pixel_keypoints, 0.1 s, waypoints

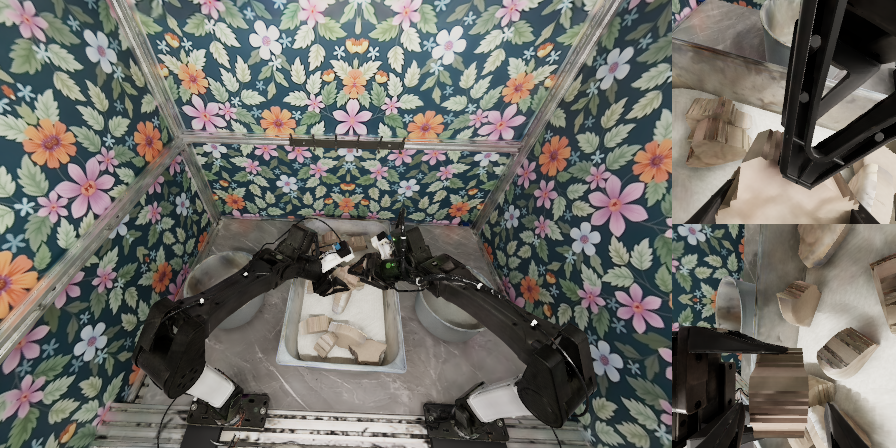R 63 141 742, -76 22 62, 63 49 60, 52. L 20 156 758, 79 33 51, 20 65 -74, 62. Camera 865, 1 -69 -72

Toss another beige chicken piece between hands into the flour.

R573571470525572464541585478 L472566498510597503505567494
